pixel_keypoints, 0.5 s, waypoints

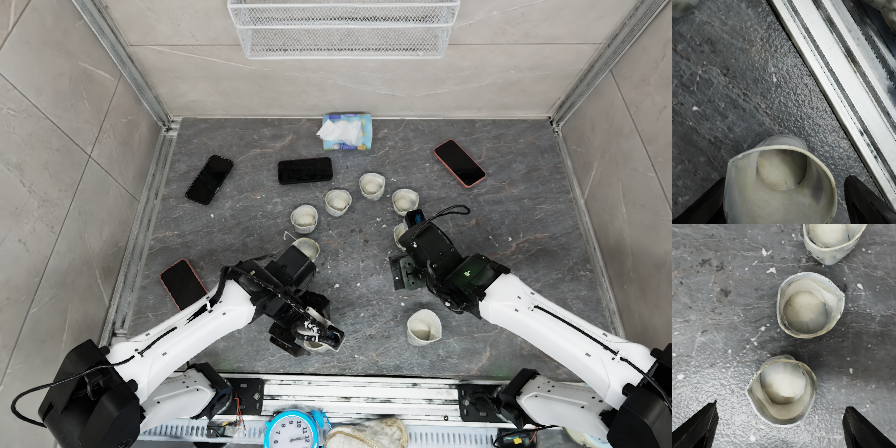R 170 83 775, -9 -6 99, 97 -22 8, 79. L -44 228 740, 44 61 66, -51 78 -38, 77. Camera 842, -2 -42 -91

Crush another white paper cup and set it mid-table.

R600574485557564487603548488 L448622496471683505488637491
